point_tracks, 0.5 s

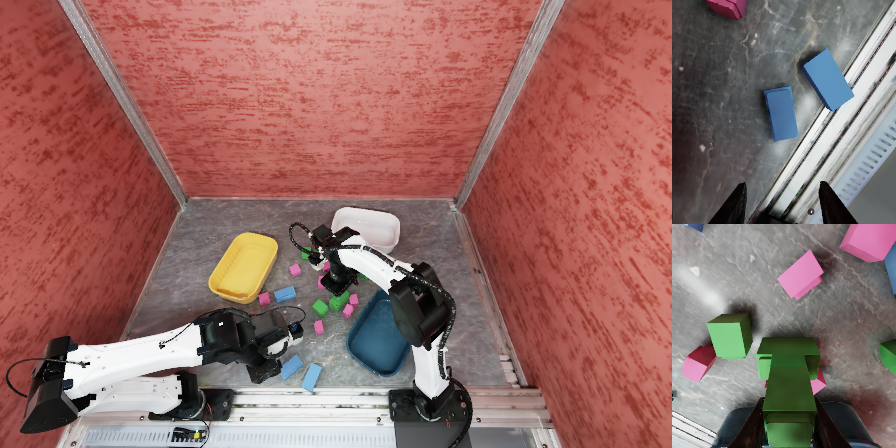R 12 199 887, 0 63 77, 65 -59 48, 31. L -160 348 740, 23 58 78, 51 61 -60, 51. Camera 906, 0 -63 -78
0: (340.3, 269.2, 0.794)
1: (334.4, 295.7, 0.875)
2: (345.3, 283.9, 0.899)
10: (250.6, 350.7, 0.646)
11: (277.9, 375.3, 0.718)
12: (267.1, 350.1, 0.761)

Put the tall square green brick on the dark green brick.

0: (344.0, 278.4, 0.806)
1: (342.4, 301.0, 0.892)
2: (346.6, 296.4, 0.901)
10: (250.7, 350.6, 0.646)
11: (278.0, 375.3, 0.718)
12: (267.2, 350.0, 0.761)
